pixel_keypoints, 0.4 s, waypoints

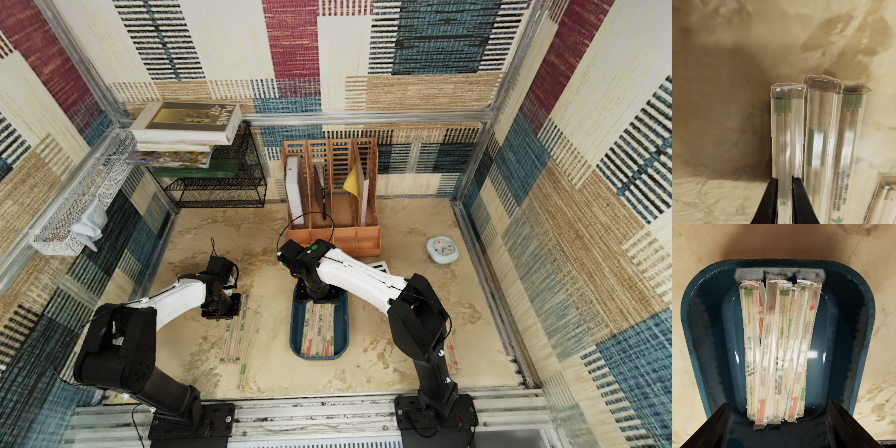R -46 212 857, 1 55 83, 100 -1 -1, 69. L -327 274 939, -2 51 86, 100 -2 3, 9. Camera 915, -1 -63 -77

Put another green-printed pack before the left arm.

R481587500467612501502612500 L383614500399631501392630501
